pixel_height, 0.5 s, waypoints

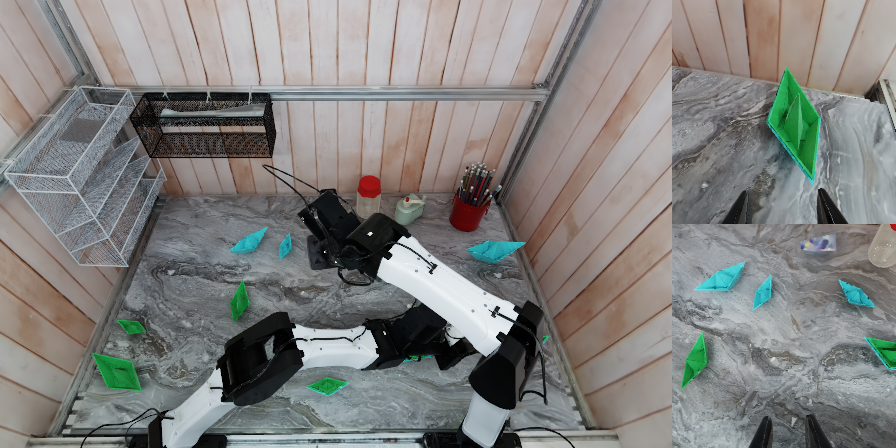R -24 631 468, -24 78 58, 96 11 24, 22. L 293 795 338, 91 39 16, 20 -7 -98, 35. Camera 901, 0 76 65, 100 1 0

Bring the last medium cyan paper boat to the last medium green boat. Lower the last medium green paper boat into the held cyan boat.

R299240304506482510501 L385292121496524485501
